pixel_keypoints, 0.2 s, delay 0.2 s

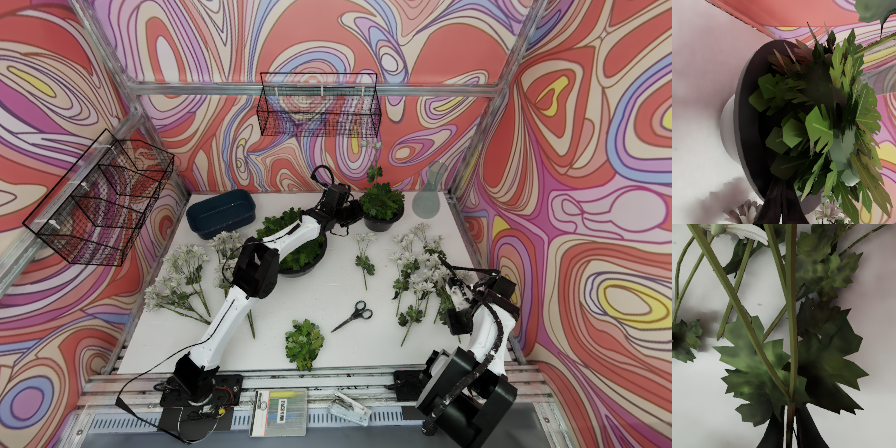R 344 287 813, -3 41 91, 99 -10 8, 4. L 100 -42 1021, 69 -9 72, 64 -39 -66, 3. Camera 857, 1 -64 -77

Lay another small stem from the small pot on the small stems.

R634644520612651517617651517 L504492512528489512522494518
